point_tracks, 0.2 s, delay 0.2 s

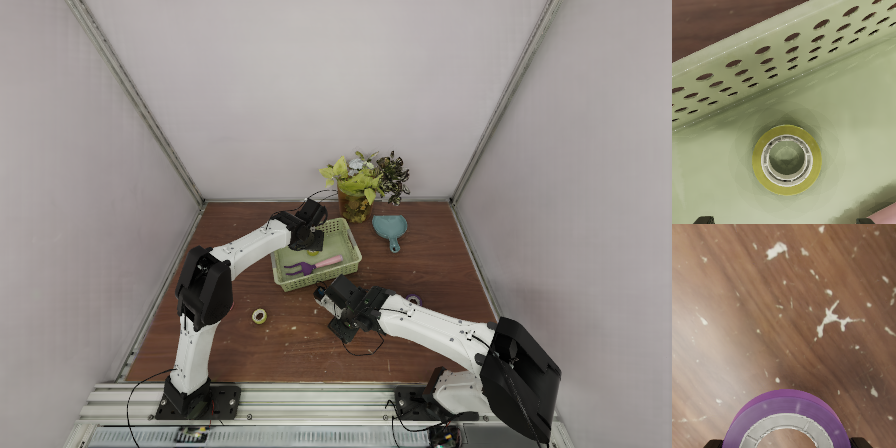R 18 285 707, -25 46 85, 59 -63 51, 53. L -93 67 869, 5 22 97, 99 8 -7, 61. Camera 794, -2 -65 -76
0: (355.1, 316.0, 0.605)
1: (334.7, 332.3, 0.689)
2: (349.2, 311.5, 0.726)
10: (304.2, 237.0, 0.752)
11: (321.3, 243.8, 0.866)
12: (298.8, 241.7, 0.872)

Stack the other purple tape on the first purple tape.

0: (401.1, 305.9, 0.613)
1: (376.4, 321.7, 0.699)
2: (386.5, 305.1, 0.730)
10: (275.1, 252.5, 0.663)
11: (302.6, 260.1, 0.769)
12: (279.8, 252.2, 0.788)
